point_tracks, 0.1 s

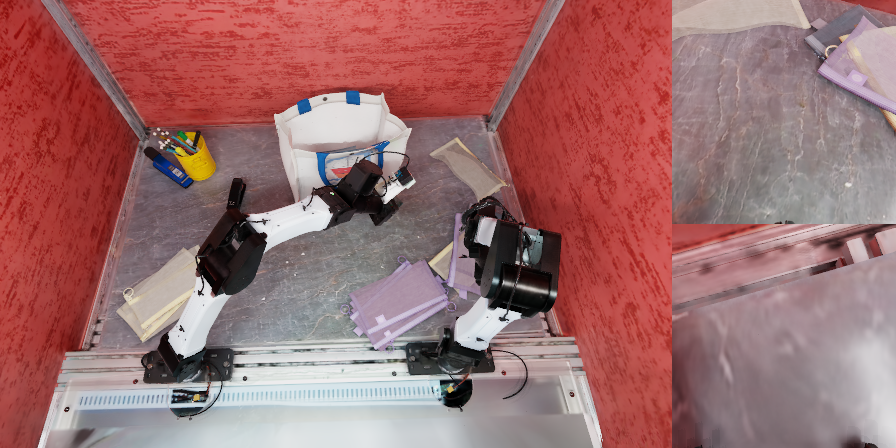R 429 133 967, 56 50 66, -24 86 -45, 68. L 160 -54 951, 75 -1 66, 40 81 -44, 2. Camera 934, -1 -47 -88
0: (485.0, 253.8, 0.888)
1: (498.8, 259.0, 0.987)
2: (497.4, 289.7, 0.947)
10: (365.3, 202.0, 0.872)
11: (399.4, 206.6, 0.947)
12: (395.5, 200.1, 0.956)

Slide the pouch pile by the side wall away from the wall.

0: (474.5, 255.8, 0.896)
1: (484.6, 260.0, 1.002)
2: (484.7, 290.4, 0.961)
10: (365.2, 202.5, 0.874)
11: (399.2, 207.0, 0.949)
12: (395.4, 200.7, 0.958)
